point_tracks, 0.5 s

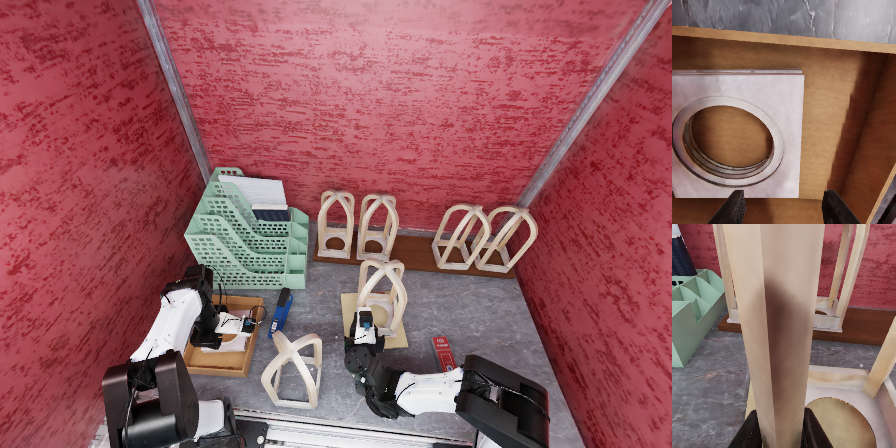R 71 262 789, -2 -60 80, 100 -2 0, 21. L -328 314 780, -3 69 72, 2 72 -69, 45. Camera 872, 3 -69 -72
0: (365.5, 359.2, 0.693)
1: (354.0, 317.4, 0.789)
2: (368.4, 317.0, 0.789)
10: (204.8, 317.3, 0.693)
11: (214.7, 348.8, 0.758)
12: (221.0, 325.5, 0.802)

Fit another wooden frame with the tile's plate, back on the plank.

0: (364.3, 355.8, 0.686)
1: (356.2, 313.5, 0.781)
2: (363.4, 313.5, 0.781)
10: (204.8, 317.3, 0.693)
11: (214.7, 348.9, 0.757)
12: (221.0, 325.5, 0.802)
